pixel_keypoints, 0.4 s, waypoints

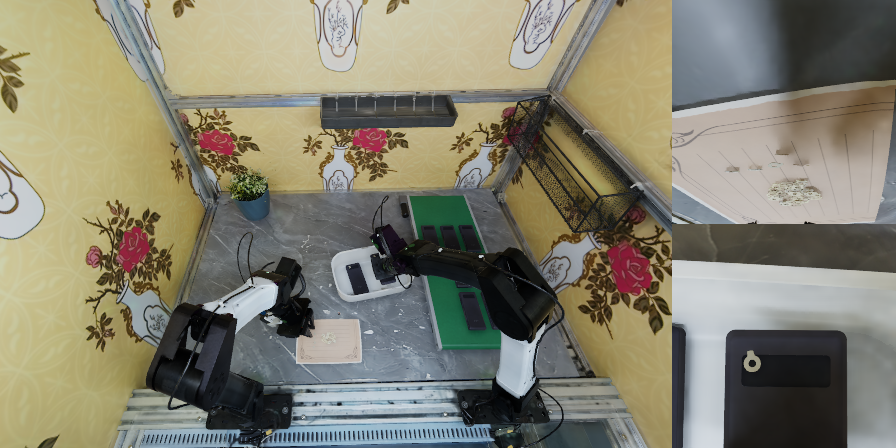R 149 136 944, -10 21 97, 97 -21 14, 47. L -74 294 828, 42 66 62, 26 -74 62, 19. Camera 871, -2 -64 -77

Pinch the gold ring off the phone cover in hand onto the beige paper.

R559557408544562424552560417 L453614500481635498475659491
